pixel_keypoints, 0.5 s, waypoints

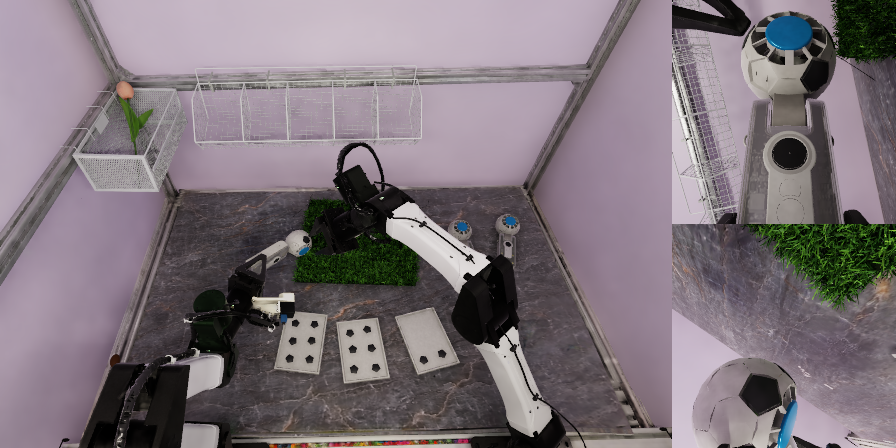R -45 44 896, -67 38 64, 37 92 -16, 43. L -171 95 858, 32 -68 66, -22 62 75, 46. Camera 878, -1 -64 -77

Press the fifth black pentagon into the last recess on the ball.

R547495439503510447518551445 L399630506423570490425562531
